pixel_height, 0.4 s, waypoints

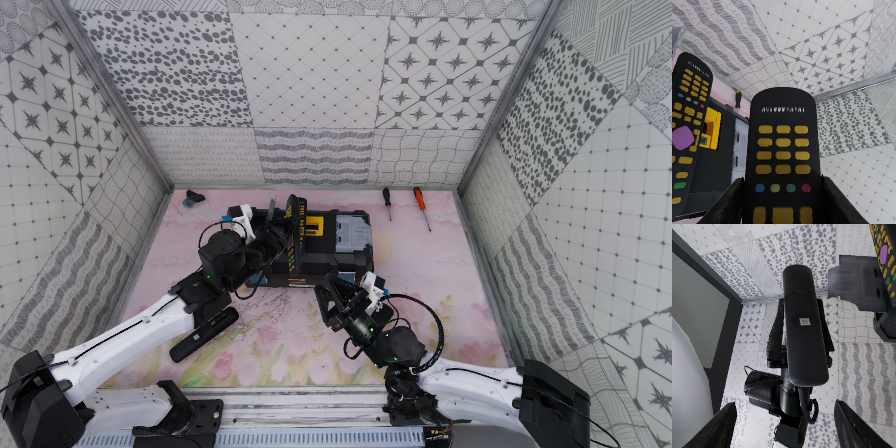R -9 595 285, -67 -31 68, -32 94 11, 69. L -96 576 422, 57 14 81, 39 -92 -11, 50. Camera 896, 2 80 60, 100 -2 0

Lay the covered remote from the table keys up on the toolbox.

R343300243472491470501 L297226307496502531480
